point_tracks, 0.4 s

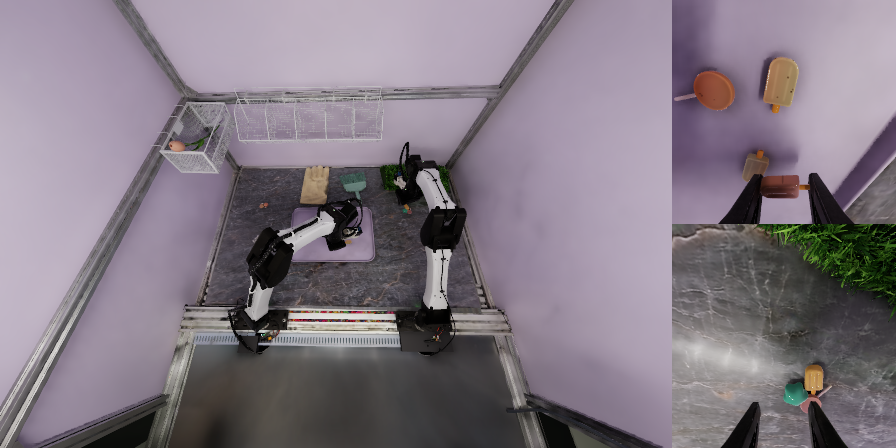R 314 -97 927, 2 42 91, 95 -29 11, 37. L -7 89 862, 0 46 89, 30 85 -44, 32. Camera 850, -3 -44 -90
0: (412.0, 188.2, 0.818)
1: (397.9, 204.9, 0.924)
2: (409.1, 201.4, 0.930)
10: (334.3, 233.0, 0.755)
11: (336.2, 250.2, 0.850)
12: (332.6, 239.3, 0.873)

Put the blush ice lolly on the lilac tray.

0: (416.8, 188.2, 0.821)
1: (402.1, 204.5, 0.928)
2: (413.5, 201.3, 0.934)
10: (337.7, 234.8, 0.736)
11: (339.6, 250.2, 0.836)
12: (338.3, 239.9, 0.855)
